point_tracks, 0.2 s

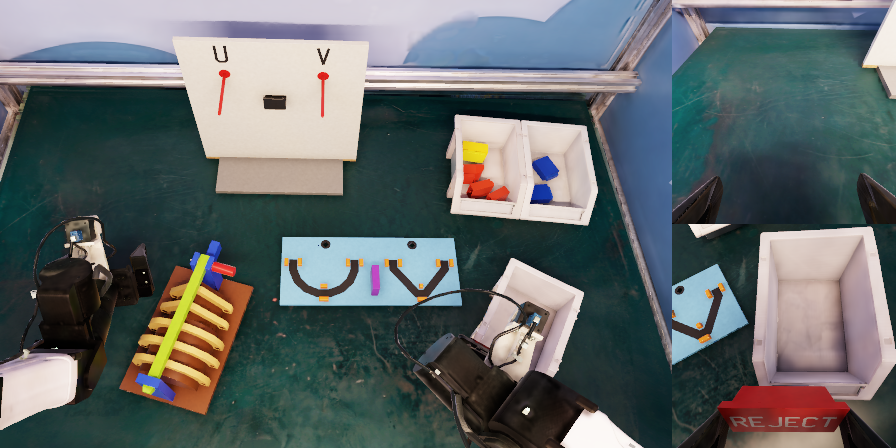R 213 194 764, 23 -11 97, 87 47 -16, 75. L -356 49 865, -14 -55 83, 99 -9 11, 97. Camera 859, 3 -48 -88
0: (493.2, 399.4, 0.648)
1: (458.4, 346.4, 0.772)
2: (521.2, 381.3, 0.757)
10: (92.0, 306.2, 0.766)
11: (147.8, 251.4, 0.871)
12: (70.6, 258.5, 0.859)

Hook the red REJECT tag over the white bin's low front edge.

0: (506.2, 404.6, 0.653)
1: (473.3, 356.7, 0.778)
2: (533.6, 388.6, 0.760)
10: (92.0, 306.1, 0.766)
11: (147.7, 251.3, 0.871)
12: (70.5, 258.4, 0.858)
